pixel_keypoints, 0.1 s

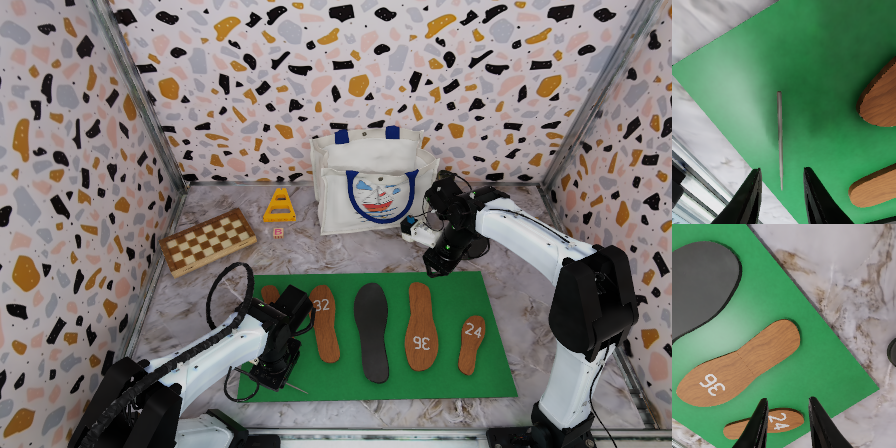R 229 103 898, -11 57 81, 65 -58 50, 30. L -116 316 821, 1 64 77, 40 -71 58, 30. Camera 883, -1 -64 -77

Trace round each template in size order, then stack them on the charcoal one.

R617525500594576502603557498 L438692515451707512441736519
